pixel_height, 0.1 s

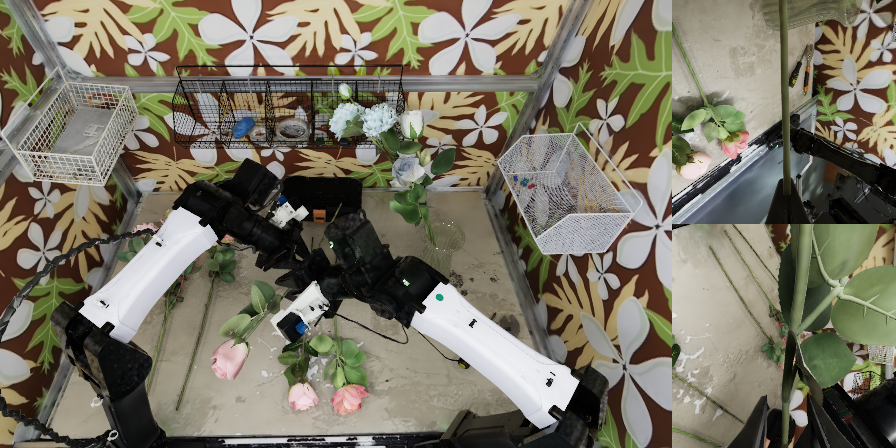R -86 587 323, -81 55 21, -43 -80 41, 30. L -46 606 382, 74 66 -11, 66 -75 -6, 1. Camera 899, 0 78 62, 100 0 0

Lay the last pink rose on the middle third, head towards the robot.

R292286316501502500501 L310265296501500500499
